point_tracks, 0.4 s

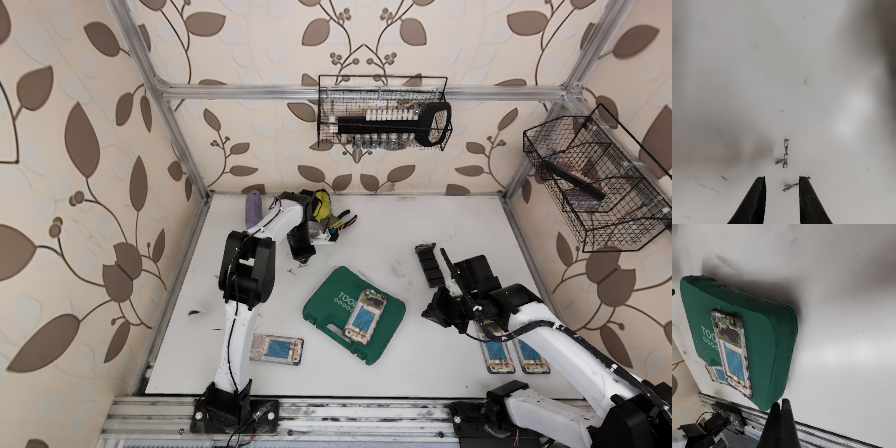R 228 225 818, -50 34 80, 74 65 18, 0. L -103 105 1018, 0 63 77, 33 73 -60, 22. Camera 899, -1 -63 -77
0: (466.0, 307.6, 0.722)
1: (424.2, 311.6, 0.816)
2: (429.7, 316.5, 0.820)
10: (299.5, 234.2, 0.925)
11: (304.7, 263.1, 1.006)
12: (301.0, 252.3, 1.031)

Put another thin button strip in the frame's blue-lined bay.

0: (466.0, 307.6, 0.722)
1: (424.2, 311.6, 0.816)
2: (429.7, 316.4, 0.820)
10: (300.4, 241.6, 0.950)
11: (305.1, 269.6, 1.029)
12: (301.4, 258.9, 1.055)
